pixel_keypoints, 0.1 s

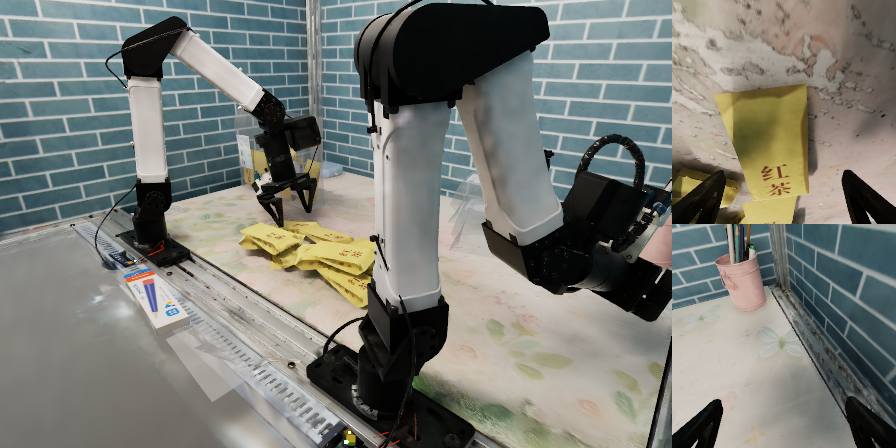R 412 71 560, 80 16 58, 48 42 -77, 92. L -98 -21 933, 22 93 31, 64 -37 67, 90. Camera 377, 0 -92 -39

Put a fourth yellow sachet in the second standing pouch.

R754563500751546500834609500 L448418504475482504439504494
